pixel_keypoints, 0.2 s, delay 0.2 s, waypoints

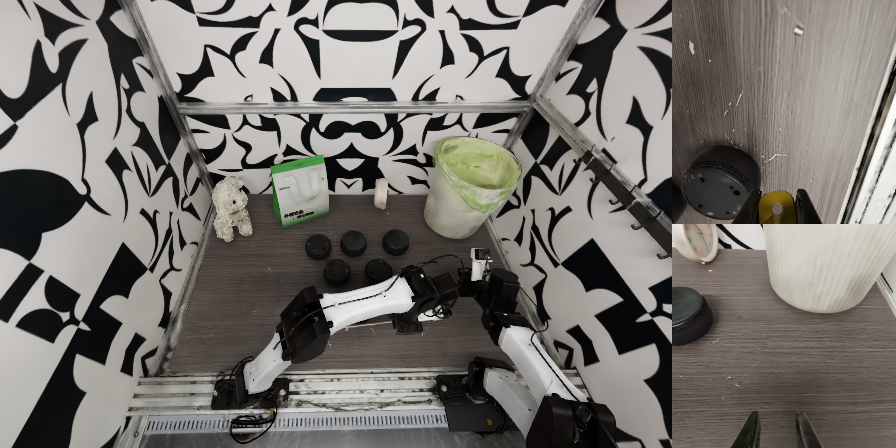R 401 146 883, -2 -37 93, 100 -3 1, 22. L 177 268 785, 1 55 84, 7 83 -55, 22. Camera 898, 2 -63 -78

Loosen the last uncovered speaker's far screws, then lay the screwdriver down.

R647604499620570499637569499 L568649565556675556555665542
